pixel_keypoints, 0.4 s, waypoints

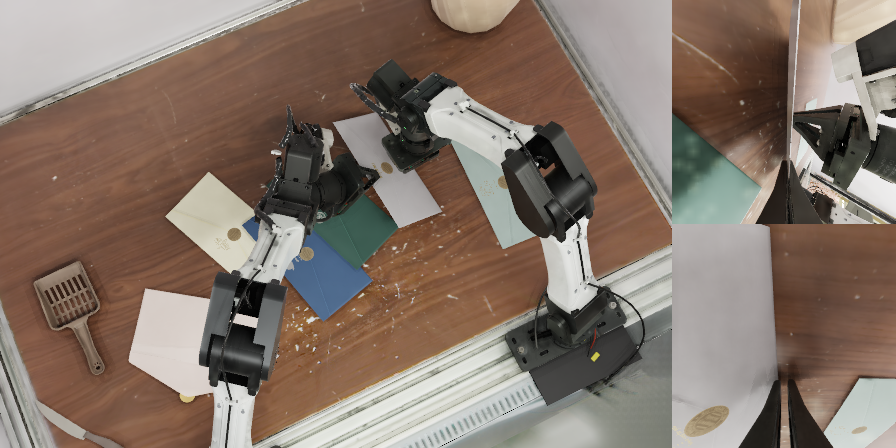R 137 -117 1480, 3 27 96, 86 -50 11, 8. L 62 -82 1432, 73 -24 64, 47 -50 -72, 2. Camera 1398, 0 -29 -96

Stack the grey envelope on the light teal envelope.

R612347464595396467614378468 L482448480536423484530431482
